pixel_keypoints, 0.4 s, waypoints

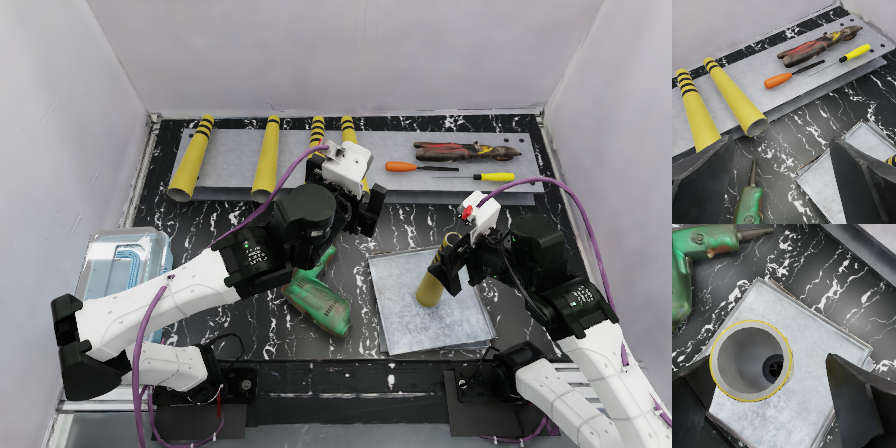R 208 56 809, -59 -29 75, 73 -58 35, 78. L 36 -60 720, 49 -65 58, 87 44 -23, 72. Camera 940, -1 -51 -86

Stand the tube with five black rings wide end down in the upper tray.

R684556417601545423640493429 L485518500548464499497427500
